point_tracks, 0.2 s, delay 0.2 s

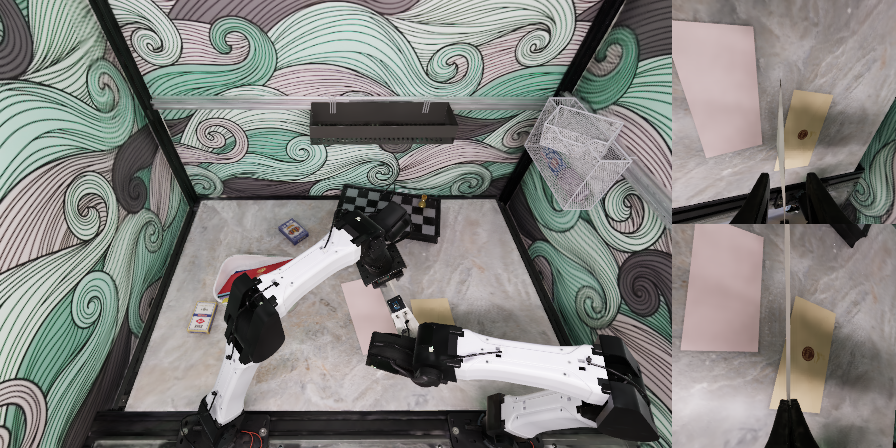R 181 259 748, 16 6 98, 88 -45 -12, 1. L 132 136 809, 38 53 76, 89 -44 -13, 29. Camera 884, 0 -65 -76
0: (421.0, 356.3, 0.630)
1: (412.1, 340.8, 0.750)
2: (420.7, 337.0, 0.747)
10: (375.9, 257.6, 0.718)
11: (399.1, 275.5, 0.806)
12: (381.0, 283.9, 0.812)

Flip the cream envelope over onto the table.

0: (420.5, 355.5, 0.628)
1: (411.7, 338.4, 0.748)
2: (419.8, 334.8, 0.745)
10: (372.2, 251.7, 0.698)
11: (396.4, 270.2, 0.787)
12: (377.4, 279.1, 0.794)
